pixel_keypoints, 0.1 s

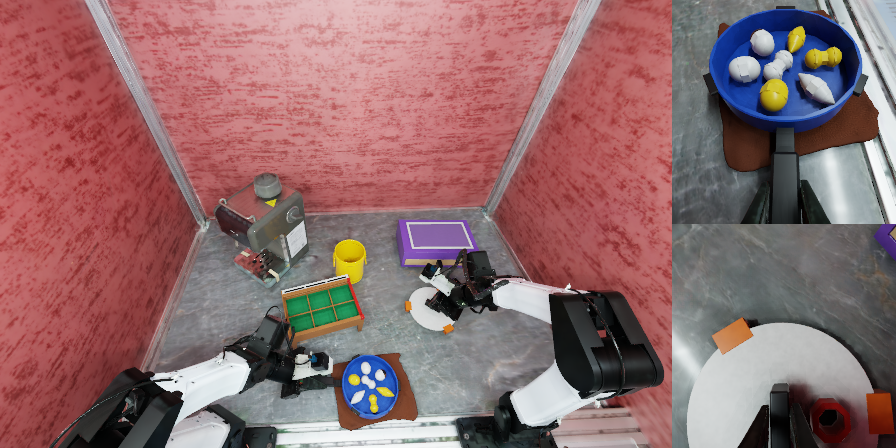R 288 233 842, -40 38 84, 60 -59 55, 12. L -36 385 703, 78 47 41, -5 70 -71, 18. Camera 803, -2 -70 -71

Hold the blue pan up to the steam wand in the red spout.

R628610499596624503599617495 L445718507486744512487731493
